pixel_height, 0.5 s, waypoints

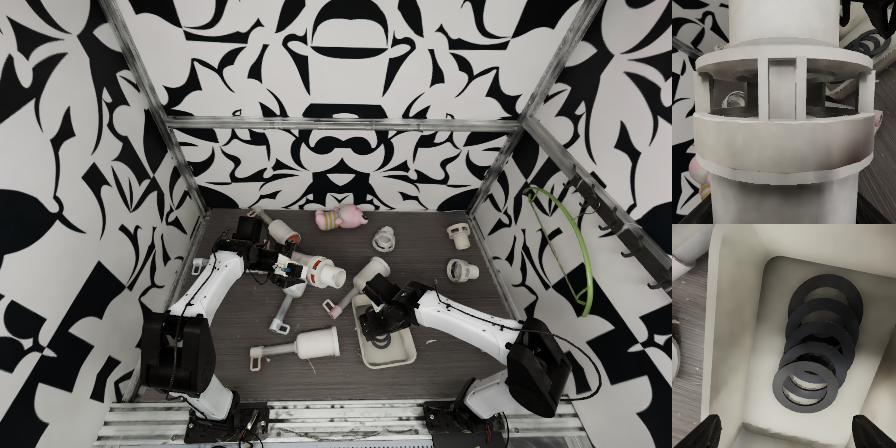R 153 821 312, -12 98 13, 94 7 34, 80. L -67 697 434, 84 52 17, -22 60 -77, 71. Camera 900, 3 76 65, 100 -4 0

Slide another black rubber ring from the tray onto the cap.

R383333060495502490501 L304267203500500500486
